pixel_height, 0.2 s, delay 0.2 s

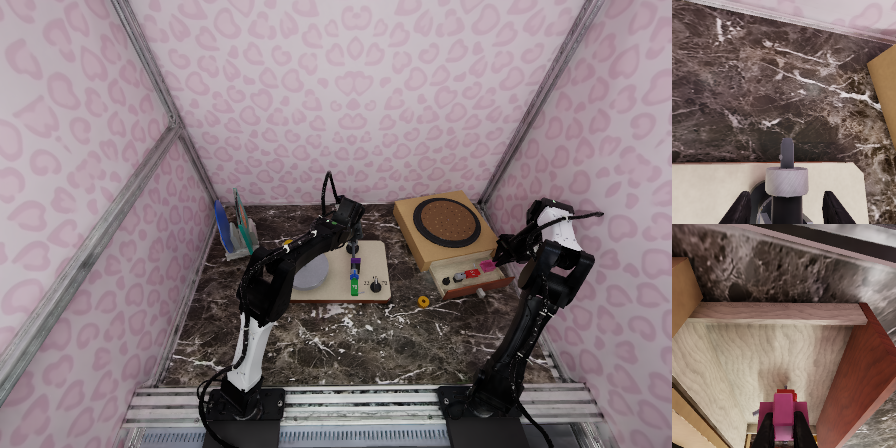R 534 806 508, -30 95 -3, 21 3 -98, 11. L 44 761 616, 22 74 64, 96 -28 0, 43. Camera 888, -1 76 65, 100 1 0

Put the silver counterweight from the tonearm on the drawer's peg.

R494266058495499502497 L352230108501500501501
